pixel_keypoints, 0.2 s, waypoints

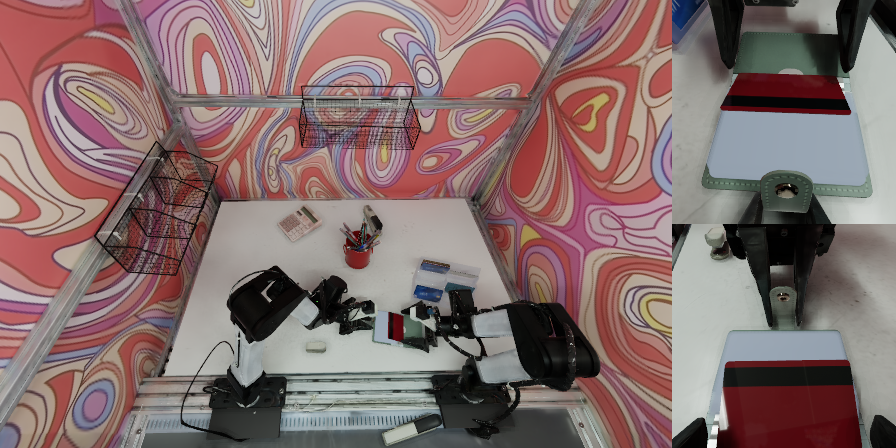R 215 319 852, -89 17 42, 15 -75 64, 89. L 105 316 873, 85 40 34, -9 76 -65, 21. Camera 888, 1 -63 -77

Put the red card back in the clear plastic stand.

R609653503569683500569627507 L501632500533656504533641497
